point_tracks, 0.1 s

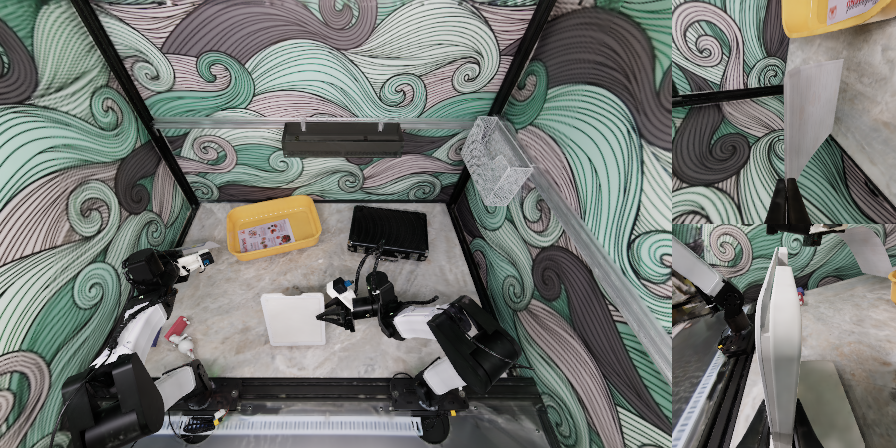R -42 250 765, -98 18 10, -2 -56 83, 14. L -478 89 836, -22 -41 89, 13 89 44, 0. Camera 888, 0 -64 -76
0: (363.6, 307.7, 0.753)
1: (320.7, 319.4, 0.751)
2: (321.0, 309.3, 0.779)
10: (165.4, 276.0, 0.730)
11: (179.7, 256.2, 0.841)
12: (177.2, 250.5, 0.832)

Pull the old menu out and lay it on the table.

0: (362.6, 310.0, 0.758)
1: (320.2, 320.9, 0.757)
2: (320.1, 315.0, 0.774)
10: (177.7, 275.5, 0.787)
11: (188.8, 254.3, 0.894)
12: (186.7, 249.2, 0.884)
